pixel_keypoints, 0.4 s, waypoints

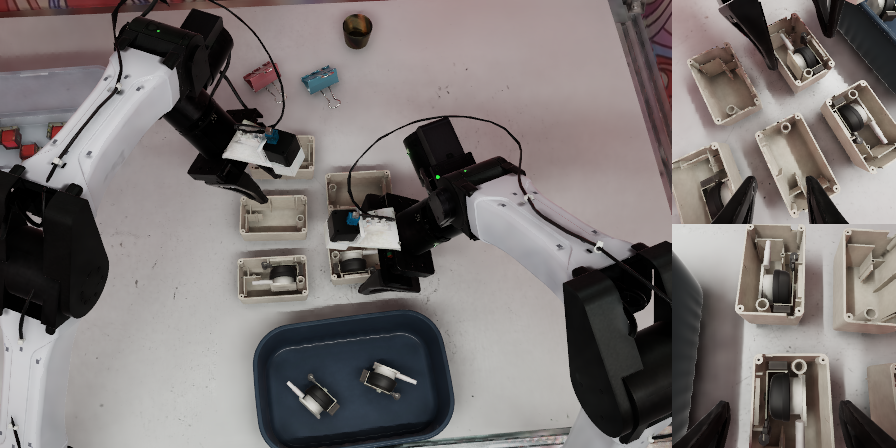R 38 44 878, -62 37 69, -12 -92 38, 78. L -92 -53 861, 54 55 64, -42 83 -36, 34. Camera 878, 2 -38 -93

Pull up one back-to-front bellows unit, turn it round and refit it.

R593504515535607515525501514 L369350500421462501438416499
